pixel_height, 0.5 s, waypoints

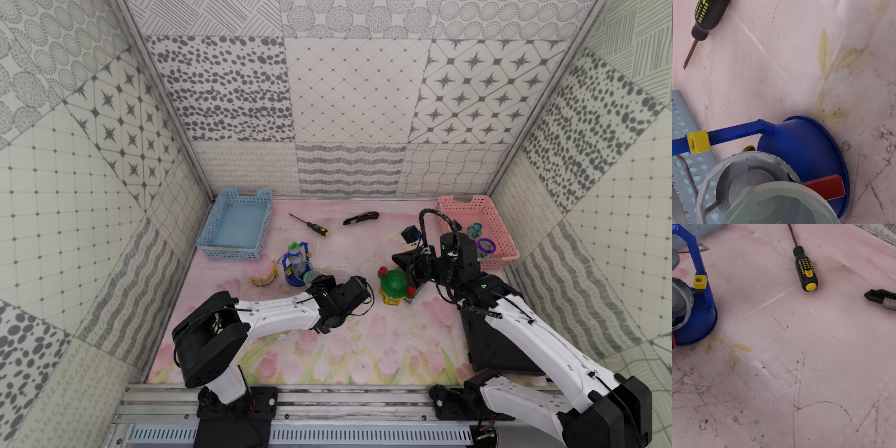R 170 650 412, -62 50 60, 70 0 72, 4. L -35 774 405, -20 59 79, 22 81 -55, 33. Camera 886, 1 77 63, 100 -1 0

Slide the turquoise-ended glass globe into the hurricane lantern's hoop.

R397259235499500499499 L321279128509499499495
